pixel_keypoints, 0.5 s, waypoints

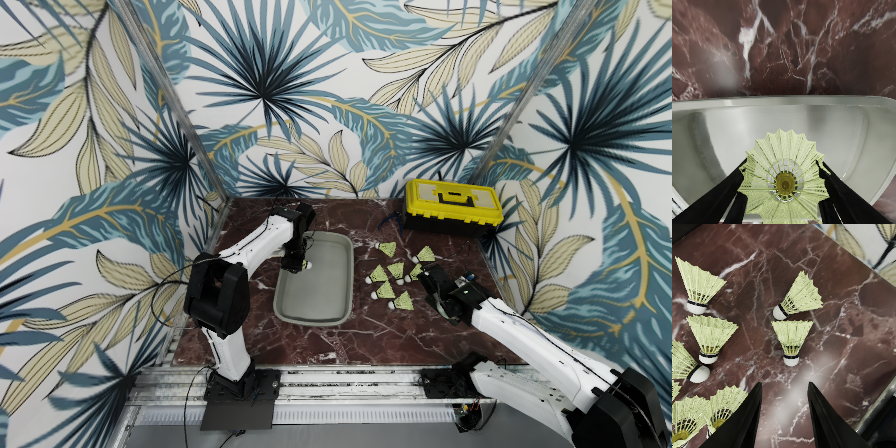R 340 248 712, 35 27 90, 67 60 -44, 47. L -138 134 778, -9 58 81, 8 -80 59, 59. Camera 798, 2 -62 -78

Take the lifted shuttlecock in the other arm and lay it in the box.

R611622497599606499621633491 L458535506461549499457576504
